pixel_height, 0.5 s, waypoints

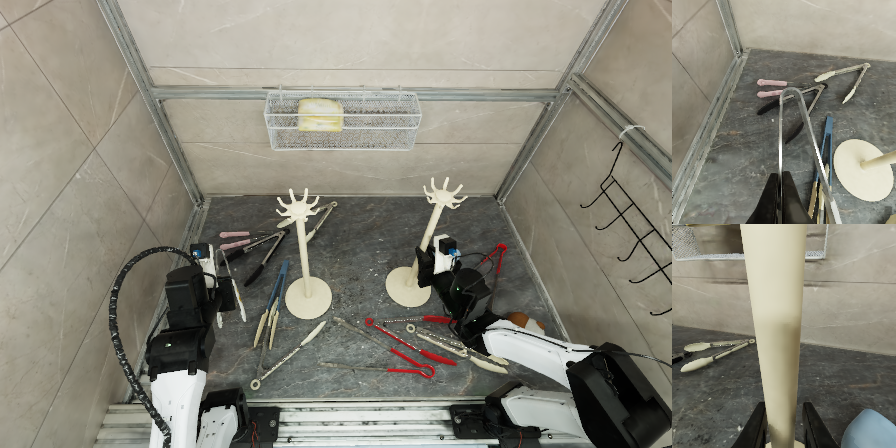R 241 683 479, -28 9 96, 96 1 28, 27. L -260 641 361, -12 56 82, 99 0 15, 3. Camera 886, 1 77 64, 100 -1 0

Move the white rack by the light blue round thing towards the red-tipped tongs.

R423254187493500497499 L217280245500500500497
